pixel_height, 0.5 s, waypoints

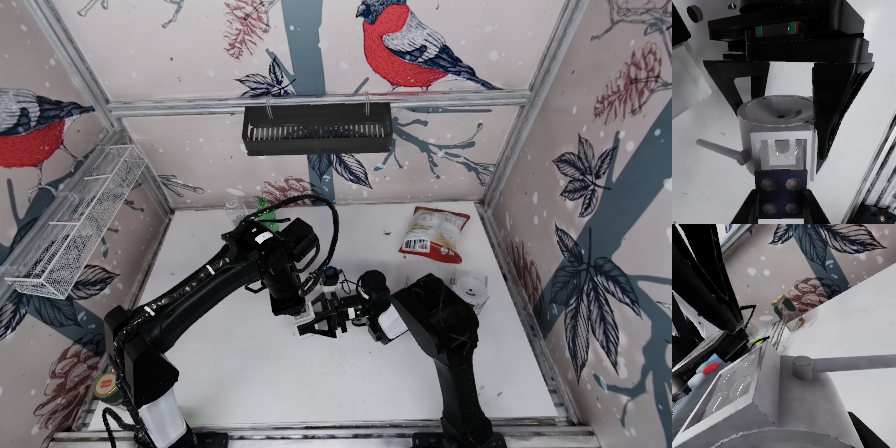R -95 770 354, -97 0 -25, -20 59 78, 78. L -115 696 352, 13 99 1, 26 -3 -97, 28. Camera 895, -2 76 65, 100 3 0

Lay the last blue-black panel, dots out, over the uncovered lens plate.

R306320125500500500488 L297306198503497499495
